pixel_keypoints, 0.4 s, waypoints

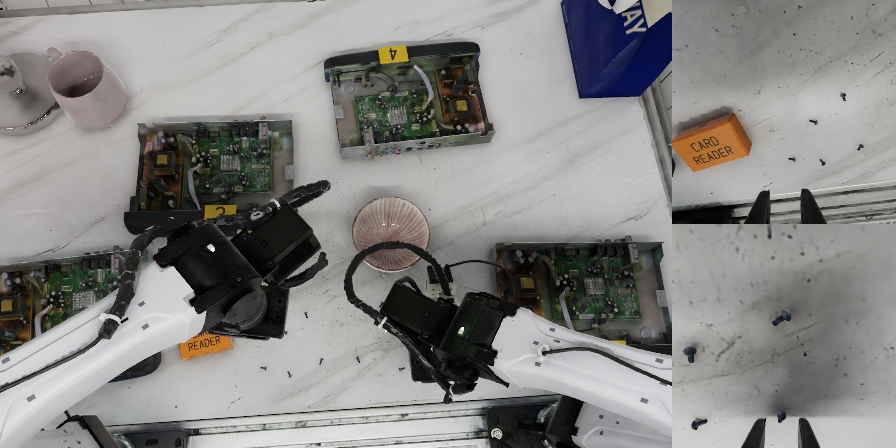R 145 189 790, 2 33 94, 100 -7 1, 18. L -107 121 726, 0 32 95, 99 10 -4, 19. Camera 833, 0 -32 -95

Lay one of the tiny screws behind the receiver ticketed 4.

R616686520589702518612700518 L402613500430642500405637500
